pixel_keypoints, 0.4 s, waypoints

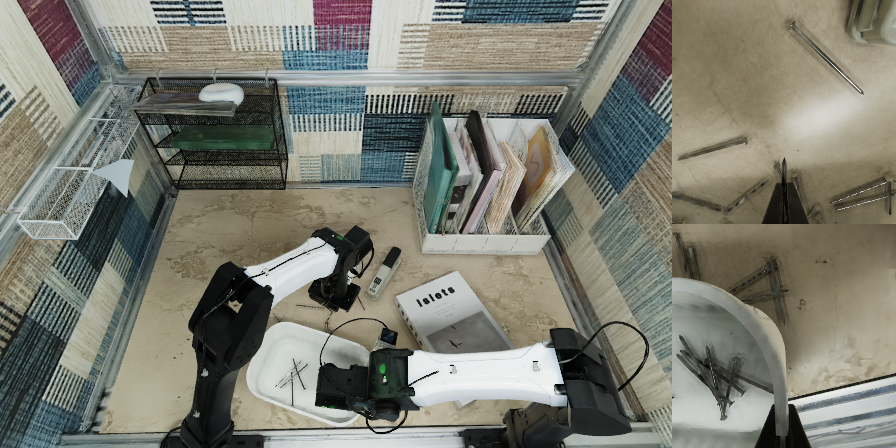R 60 331 742, -5 38 92, 94 33 -9, 5. L -5 200 900, -1 63 78, 88 37 -29, 2. Camera 886, 0 -62 -78

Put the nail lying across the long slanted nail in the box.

R539753500525747500535752500 L497585489501626491495621489
